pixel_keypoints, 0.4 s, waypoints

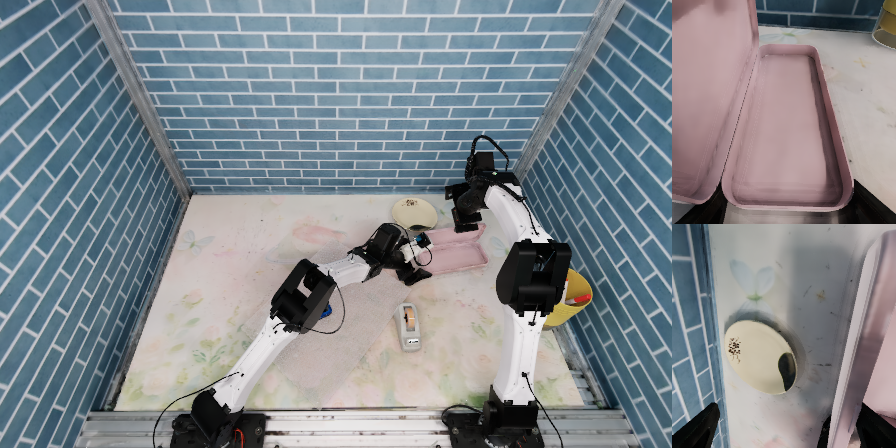R 346 -31 1010, -9 25 96, 17 96 -23, 93. L 263 119 1038, 87 14 46, 21 74 -63, 85. Camera 887, 0 -64 -77

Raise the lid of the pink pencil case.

R628462531606456529617512523 L555553500592578503581540497
